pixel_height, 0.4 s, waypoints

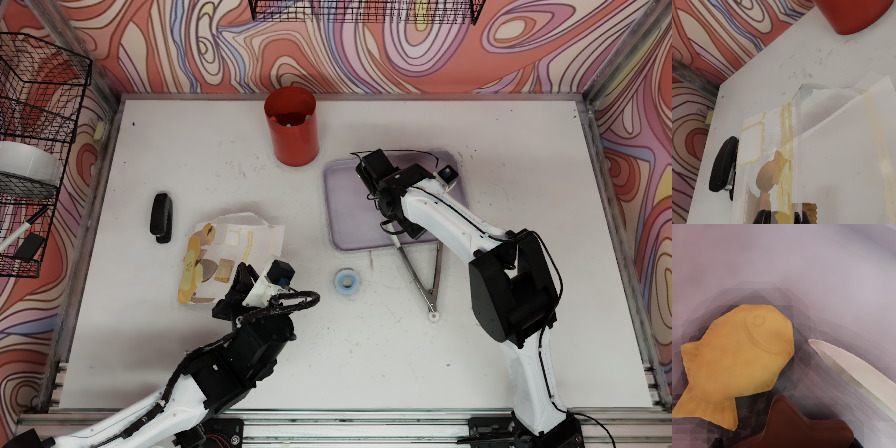R 172 889 401, 38 88 29, 60 0 -80, 55. L -163 771 241, -21 31 93, 75 66 -5, 12. Camera 906, 0 92 39, 100 0 0

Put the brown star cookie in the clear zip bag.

R417217009498500500491 L245271133499500498488
